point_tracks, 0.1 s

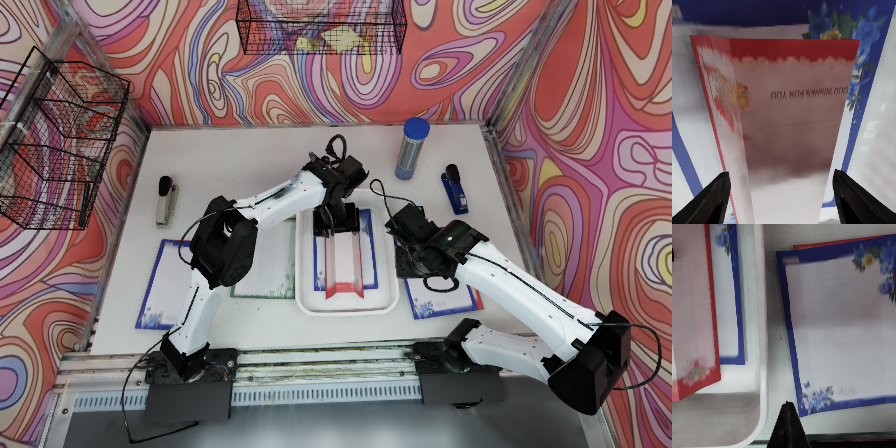R 171 92 814, -1 20 98, 100 -3 1, 0. L 13 23 945, 18 48 86, 98 -11 -15, 67. Camera 900, 1 -49 -87
0: (425.2, 259.0, 0.697)
1: (407.5, 264.9, 0.814)
2: (416.4, 264.6, 0.815)
10: (332.1, 208.8, 0.842)
11: (357.3, 230.8, 0.938)
12: (324.7, 234.5, 0.951)

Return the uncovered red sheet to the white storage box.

0: (400.1, 259.3, 0.700)
1: (387.4, 265.1, 0.818)
2: (396.3, 264.8, 0.817)
10: (331.3, 206.7, 0.832)
11: (361.3, 228.6, 0.928)
12: (319.1, 233.2, 0.943)
